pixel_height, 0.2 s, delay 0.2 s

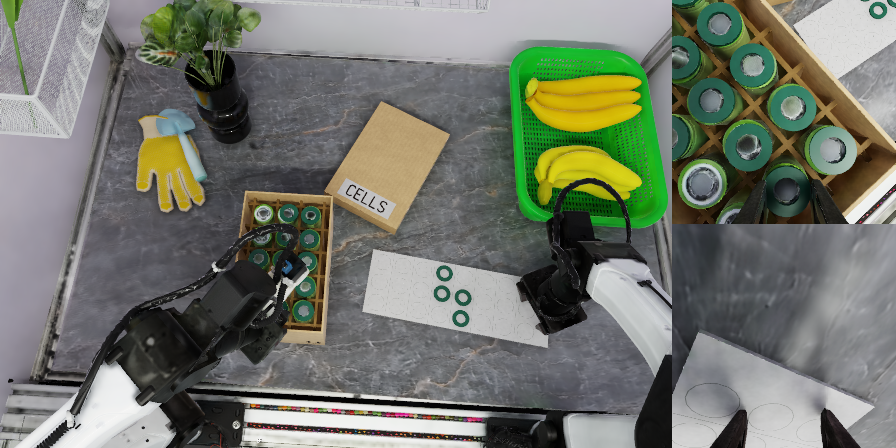R 359 883 155, -1 100 -9, 36 -8 -93, 49. L -90 736 131, 35 87 34, 70 0 -71, 30. Camera 901, 0 94 34, 100 0 0

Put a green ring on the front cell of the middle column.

R534314016498500500501 L274309164499499501496
